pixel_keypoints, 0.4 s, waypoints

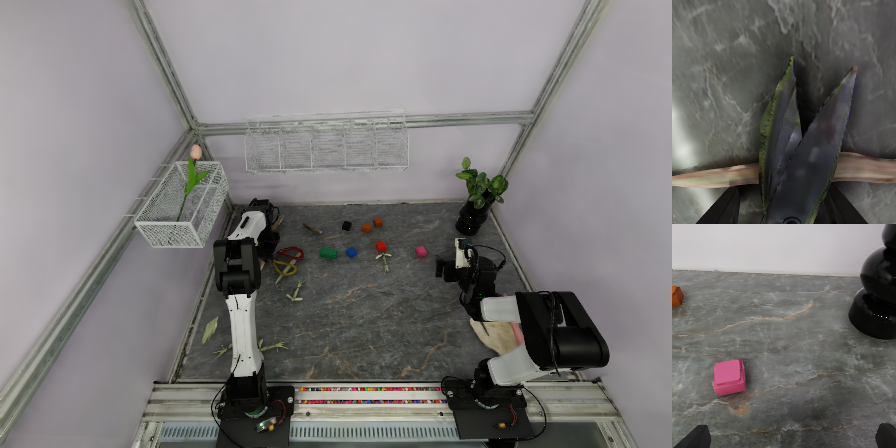R 389 112 928, -2 -45 89, 100 -6 -1, 94. L -257 119 1057, -7 61 79, 21 -76 61, 50. Camera 880, -4 -66 -75

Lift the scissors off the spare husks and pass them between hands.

R630583500 L429517501437533502430556503
